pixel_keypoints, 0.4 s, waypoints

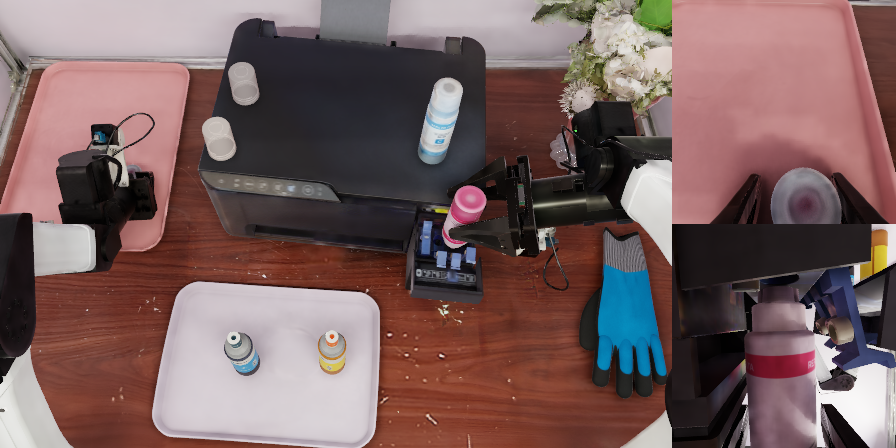R 151 -13 717, -93 12 36, -8 86 -50, 49. L -334 -72 953, -4 -44 90, 100 -5 2, 49. Camera 830, 0 -46 -89

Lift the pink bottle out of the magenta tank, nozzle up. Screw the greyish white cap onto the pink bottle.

R728466493624461487625505509 L275475500311430500286431501
